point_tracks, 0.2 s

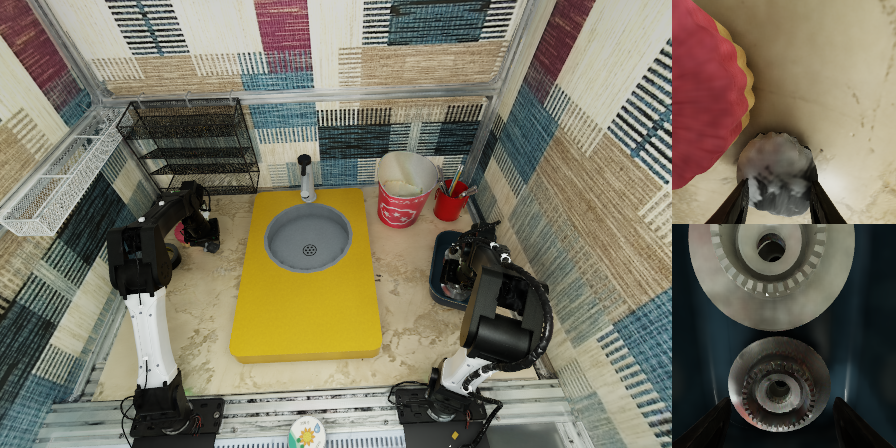R 350 168 900, 12 43 89, 94 23 -24, 73. L -411 61 1046, 1 50 87, 97 -23 12, 41. Camera 853, -2 -64 -77
0: (470.9, 270.7, 0.792)
1: (442.9, 279.0, 0.910)
2: (477.0, 288.1, 0.889)
10: (196.7, 224.3, 0.942)
11: (220.4, 240.3, 1.049)
12: (201.5, 244.7, 1.042)

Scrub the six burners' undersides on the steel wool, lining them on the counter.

0: (469.9, 272.3, 0.797)
1: (442.3, 279.7, 0.915)
2: (475.6, 288.6, 0.894)
10: (192.3, 231.0, 0.909)
11: (216.9, 247.2, 1.016)
12: (197.8, 251.6, 1.009)
